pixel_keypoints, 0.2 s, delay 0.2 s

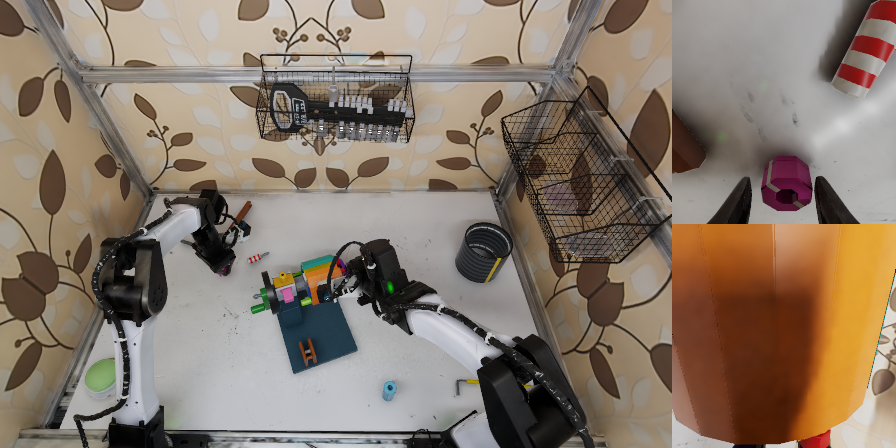R 38 105 878, -38 -15 91, -20 -95 -24, 20. L -316 117 1040, 2 62 79, 73 53 -43, 42. Camera 901, -2 -63 -78

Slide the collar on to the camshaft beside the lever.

R539592497514575493511563498 L375530508390570516385564499
